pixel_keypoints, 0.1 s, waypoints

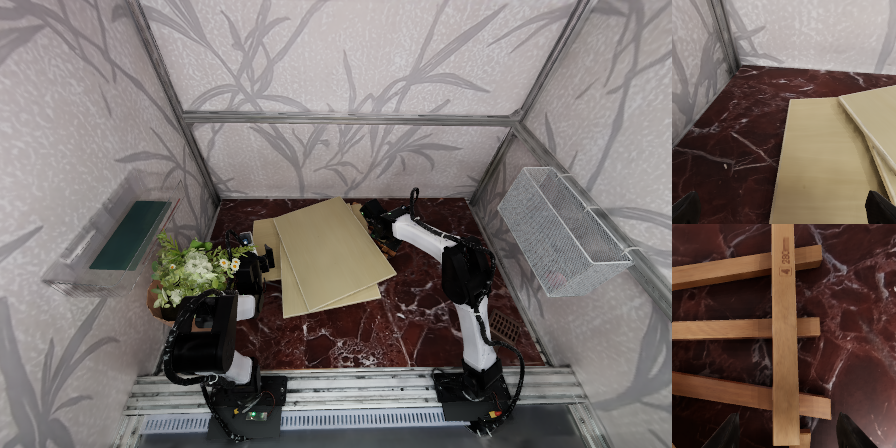R 197 53 1002, 29 18 94, 79 51 -34, 55. L -283 87 914, -28 -51 81, 96 -15 23, 92. Camera 876, 2 -65 -76

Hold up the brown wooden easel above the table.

R551515519547515515562528520
